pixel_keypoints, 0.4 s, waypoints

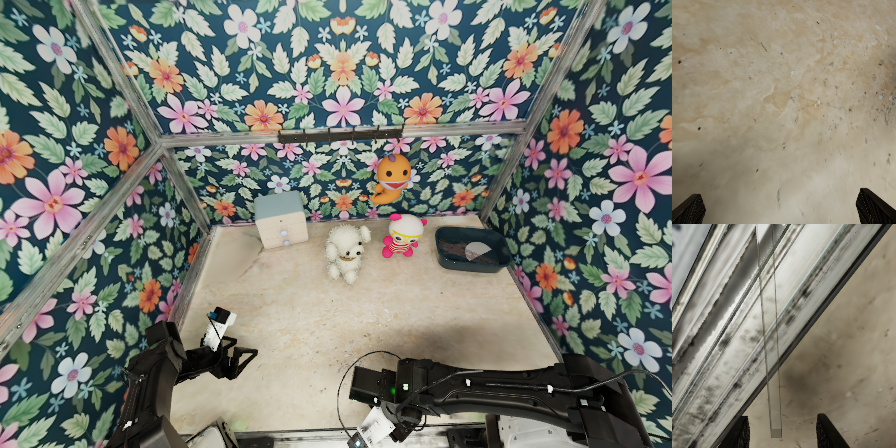R 117 446 626, -5 73 68, -60 -57 56, 40. L -246 325 711, 60 10 79, 79 6 -61, 91. Camera 824, -3 -69 -73

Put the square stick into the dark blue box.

R557779485557824479535782485 L361705500421696496394673503
